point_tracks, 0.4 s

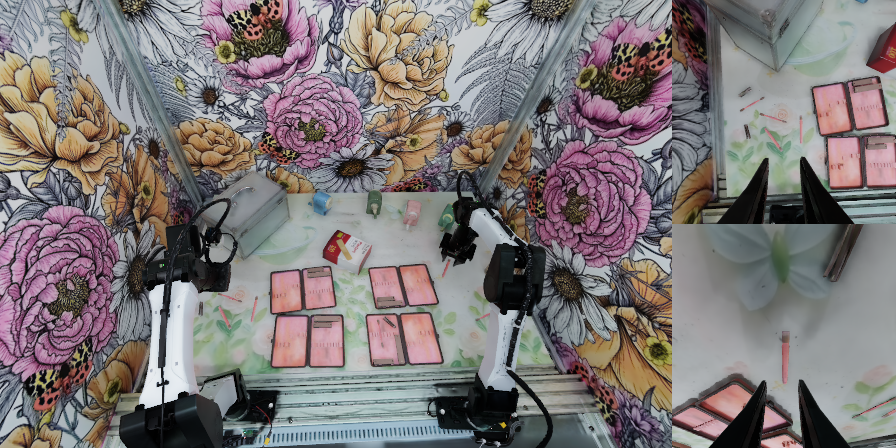R 381 123 1003, -3 65 76, 87 39 -30, 31. L -298 138 765, -1 21 98, 100 4 0, 31. Camera 885, 2 -64 -76
0: (462.2, 238.9, 0.912)
1: (442.2, 257.5, 1.011)
2: (457.2, 264.1, 0.995)
10: (199.3, 275.9, 0.648)
11: (229.6, 278.2, 0.765)
12: (209.8, 277.4, 0.765)

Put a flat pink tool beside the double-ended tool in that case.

0: (461.7, 240.1, 0.918)
1: (442.1, 258.3, 1.017)
2: (457.0, 264.8, 1.002)
10: (199.4, 276.0, 0.648)
11: (229.4, 278.3, 0.765)
12: (210.1, 277.5, 0.765)
